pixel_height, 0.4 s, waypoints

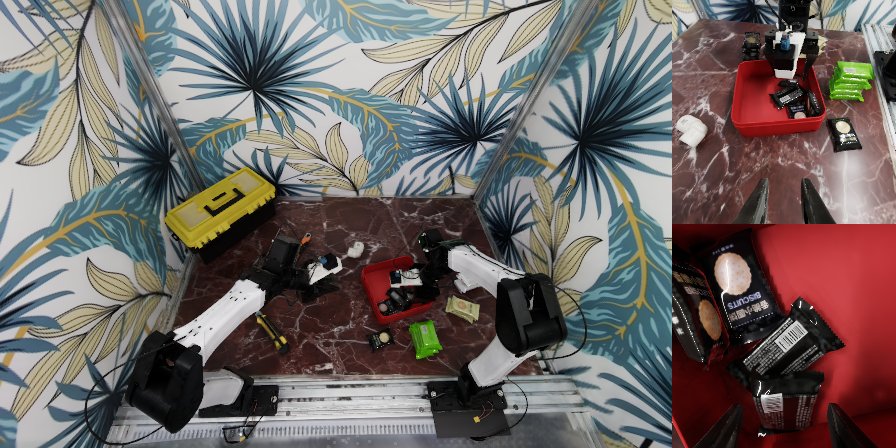R 264 843 399, -25 97 -2, -4 1 100, 59. L 8 720 360, 83 53 15, 19 -1 -98, 22. Camera 895, 2 78 62, 100 -2 0

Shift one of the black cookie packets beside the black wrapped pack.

R412294034500501499501 L334284174499500501501
